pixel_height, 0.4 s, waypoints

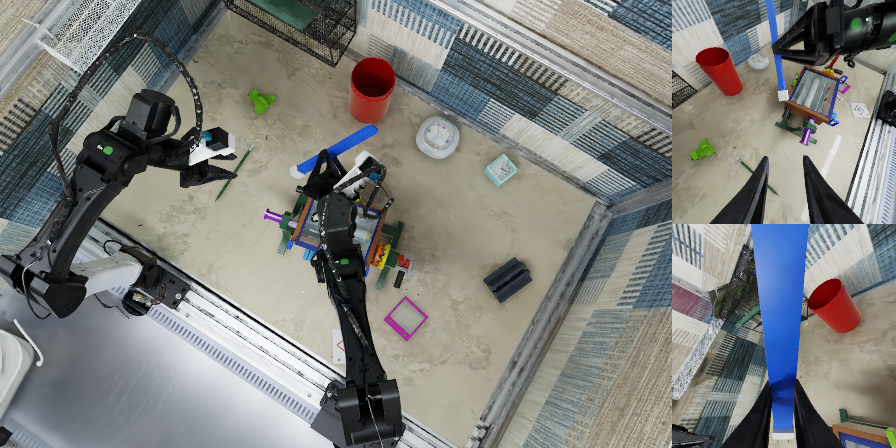R -13 923 306, -9 28 96, 64 75 -16, 23. L -209 911 286, 77 63 0, 7 -9 -99, 35. Camera 1189, 0 98 18, 100 0 0

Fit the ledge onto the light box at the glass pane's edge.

R307159284517507524477 L229166278500500500501
